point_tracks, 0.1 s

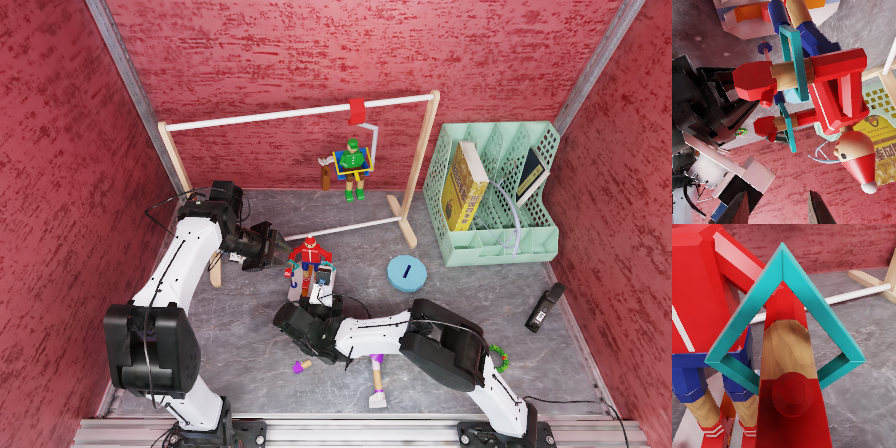R -27 153 909, 12 -58 81, 99 13 -5, 4. L -112 76 802, 69 34 64, 9 -91 39, 34. Camera 890, 2 -63 -77
0: (318.2, 321.0, 0.812)
1: (320.9, 283.0, 0.910)
2: (330.3, 284.3, 0.908)
10: (241.1, 241.0, 0.726)
11: (288.2, 246.2, 0.813)
12: (284.8, 269.0, 0.792)

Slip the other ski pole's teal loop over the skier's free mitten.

0: (318.2, 322.5, 0.820)
1: (321.9, 285.0, 0.918)
2: (329.5, 285.9, 0.916)
